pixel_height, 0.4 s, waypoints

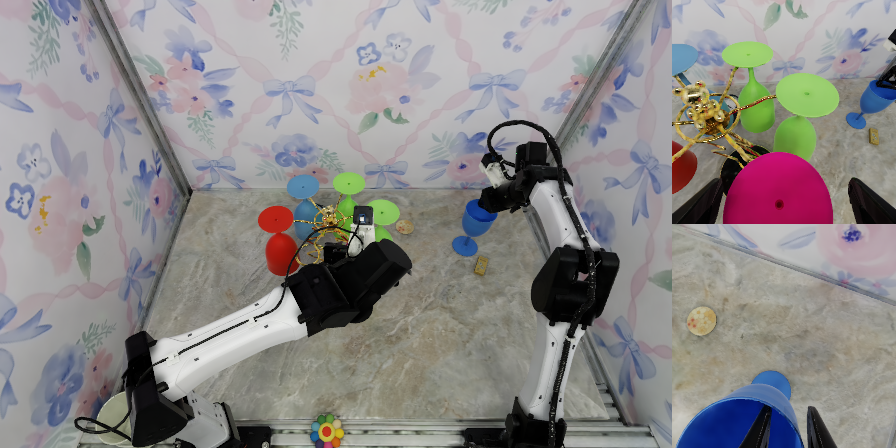R 404 736 662, -16 84 51, 95 -1 32, 27. L 52 580 402, 15 48 86, 99 -5 -15, 92. Camera 902, -1 78 62, 100 1 0

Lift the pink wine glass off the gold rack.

R496201205506499508533 L362253308497500506501
